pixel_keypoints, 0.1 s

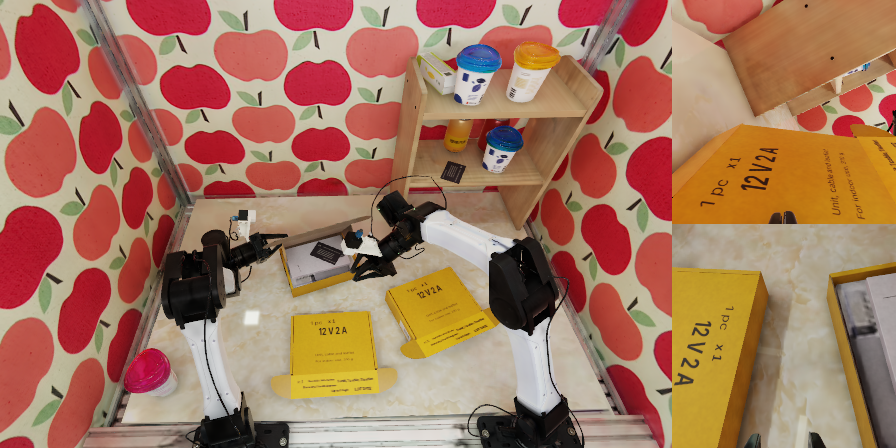R 51 124 886, -71 60 36, -21 -67 71, 23. L -144 39 971, 86 -38 34, 26 -26 -93, 0. Camera 888, -1 -64 -77

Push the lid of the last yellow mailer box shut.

R560535467522584467517558471 L408557488451534500449536499
